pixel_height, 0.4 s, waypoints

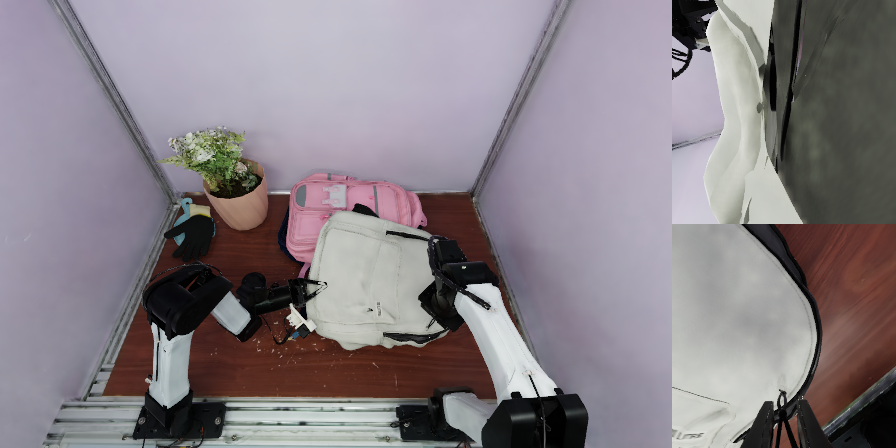R 241 737 326, 13 98 16, 65 3 -76, 14. L -50 778 425, 95 6 29, -15 95 29, 29. Camera 876, -1 77 64, 100 1 0

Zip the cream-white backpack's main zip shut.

R423320141497542514486 L324286106505492500471
